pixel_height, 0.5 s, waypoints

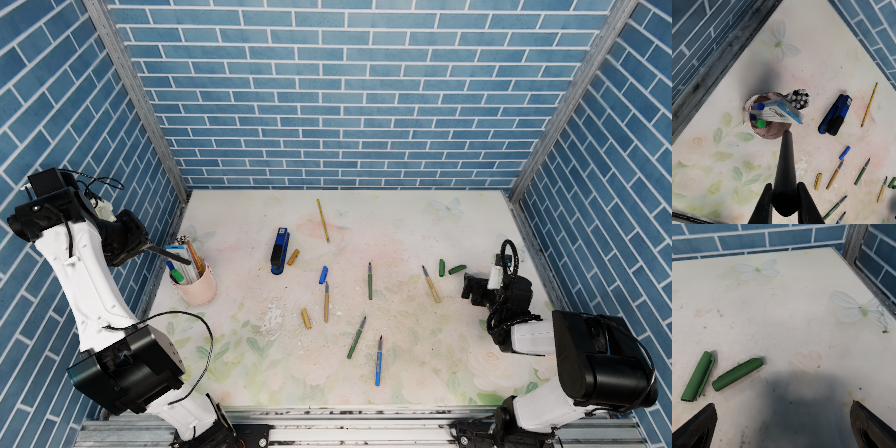R 421 827 497, 11 46 88, 99 1 -13, 92. L -391 588 428, 8 87 49, 74 -38 56, 16. Camera 888, 1 77 64, 100 -1 0

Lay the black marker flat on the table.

R485279061 L187219295522502530493
